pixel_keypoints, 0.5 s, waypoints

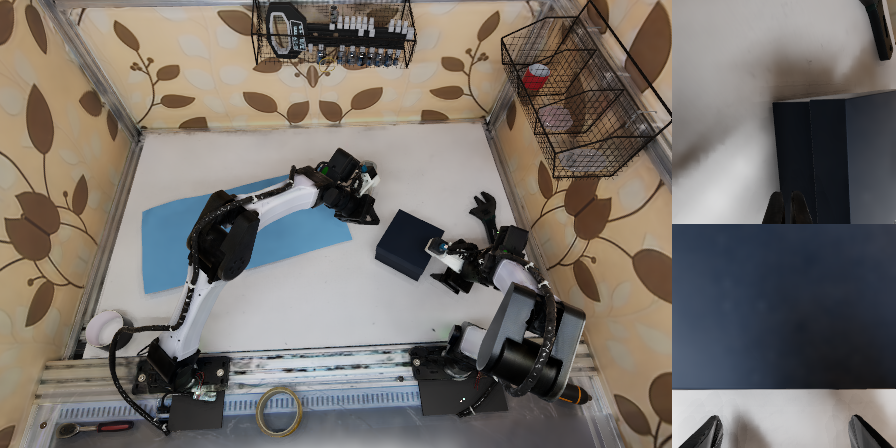R 264 97 918, -45 -5 89, 49 -84 21, 70. L 98 -8 947, 71 41 58, 61 7 -79, 2. Camera 875, 1 -51 -86

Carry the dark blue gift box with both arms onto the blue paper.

R643571500596585498613535501 L510468528541508525538506518
